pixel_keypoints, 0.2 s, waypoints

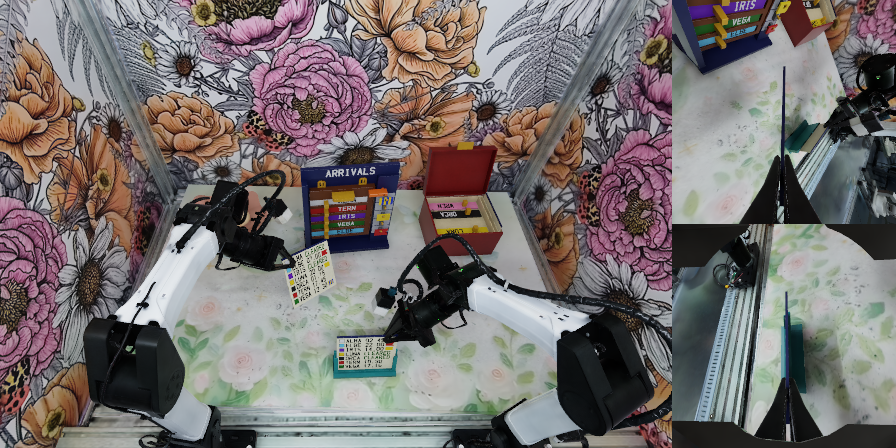R 115 245 802, -71 60 37, -4 -56 83, 3. L -101 83 794, 67 36 65, 68 3 -73, 3. Camera 887, 2 -65 -76

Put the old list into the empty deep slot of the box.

R599612481555660485553652479 L407531500455559503451557497
